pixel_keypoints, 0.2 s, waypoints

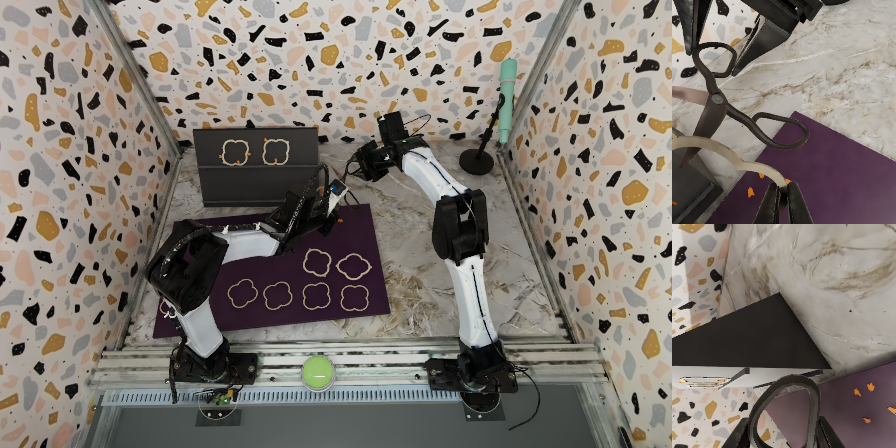R 54 -168 1058, -60 7 80, 44 86 26, 39. L 0 -45 993, 57 -29 77, 69 67 -25, 5. Camera 928, -2 -57 -82

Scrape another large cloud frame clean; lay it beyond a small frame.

R546404498512414494516423484 L474493495506477489503471487
